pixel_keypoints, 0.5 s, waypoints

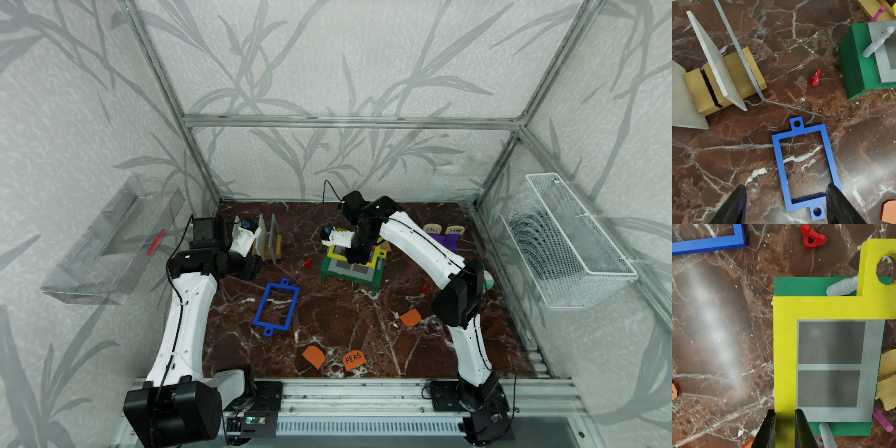R 48 106 830, -23 56 79, 28 -74 61, 12. L -233 107 763, 22 11 97, 92 29 -25, 51. Camera 886, 1 -64 -77

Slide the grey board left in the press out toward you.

R555524460539559470541552462 L433595483465563483439570485
